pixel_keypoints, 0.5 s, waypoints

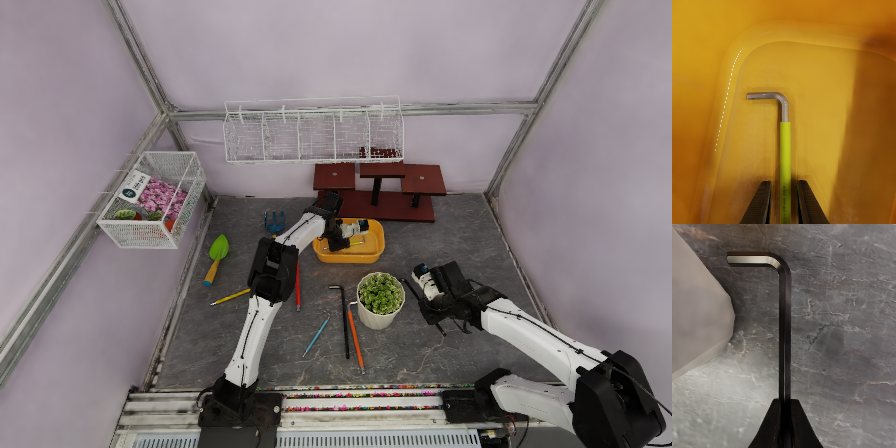R 257 236 846, -18 28 94, 90 -35 27, 8. L 36 69 1059, 43 38 82, 18 85 -49, 21. Camera 884, -1 -63 -78

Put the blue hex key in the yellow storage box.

R617583459590592464595587462 L491497394508528403504508411
